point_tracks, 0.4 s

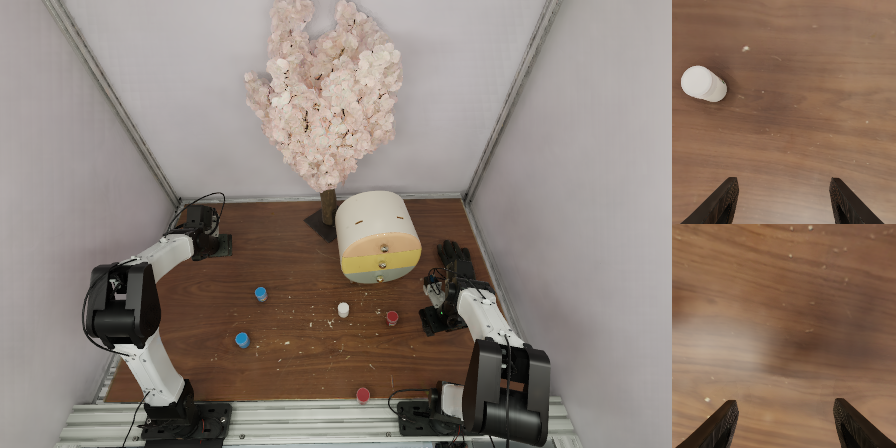R 281 279 859, -2 55 84, 98 -17 14, 66. L -377 77 1006, -6 15 99, 99 -7 7, 66. Camera 890, -3 -64 -77
0: (452.1, 311.6, 0.759)
1: (423.1, 328.7, 0.854)
2: (452.2, 321.9, 0.865)
10: (206.3, 244.7, 0.887)
11: (232.8, 246.9, 1.009)
12: (205.5, 248.9, 1.003)

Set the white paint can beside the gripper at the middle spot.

0: (451.4, 303.8, 0.758)
1: (420.8, 316.2, 0.861)
2: (449.6, 309.0, 0.872)
10: (196.5, 236.7, 0.910)
11: (225.5, 240.4, 1.029)
12: (199.5, 241.5, 1.029)
